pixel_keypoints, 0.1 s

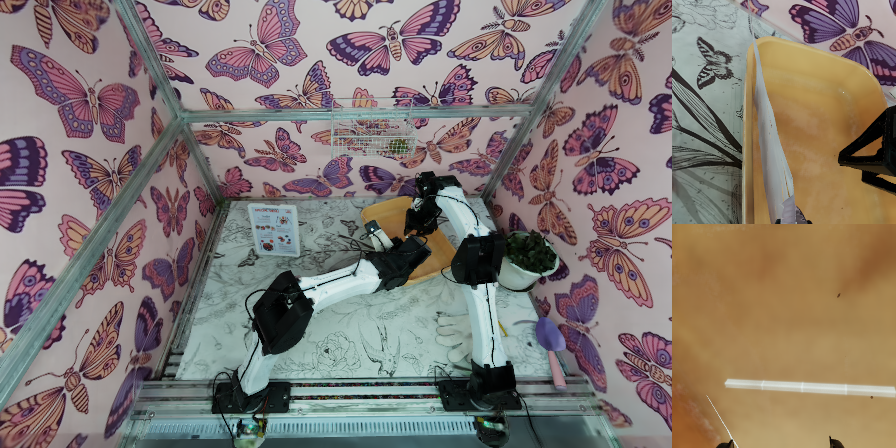R 273 34 994, -20 60 77, 98 20 10, 40. L 153 61 848, 4 -35 94, 84 -49 -21, 8. Camera 880, -1 -64 -77

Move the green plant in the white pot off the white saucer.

R602484450577511463591517458 L547542429550527447544532444
